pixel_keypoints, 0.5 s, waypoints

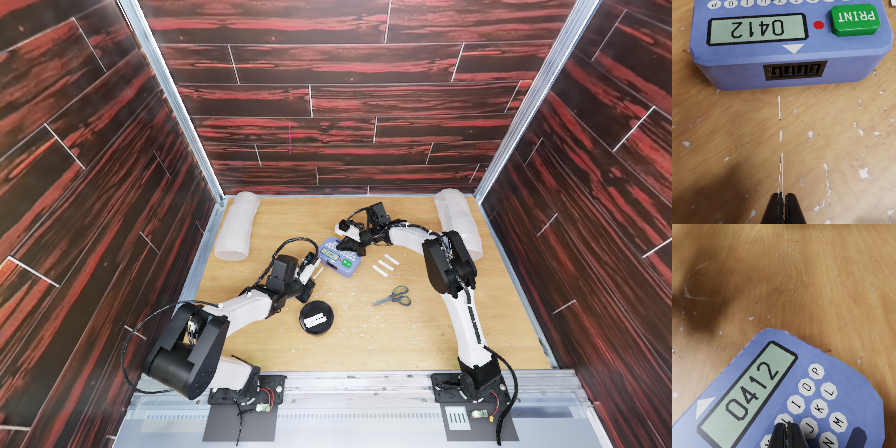R 15 85 987, -86 34 38, -1 -75 66, 0. L -84 192 908, 44 2 90, 79 48 -39, 0. Camera 876, -1 -63 -77

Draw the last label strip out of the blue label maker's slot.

R534523449502551435502531464 L442577490472587468471583466
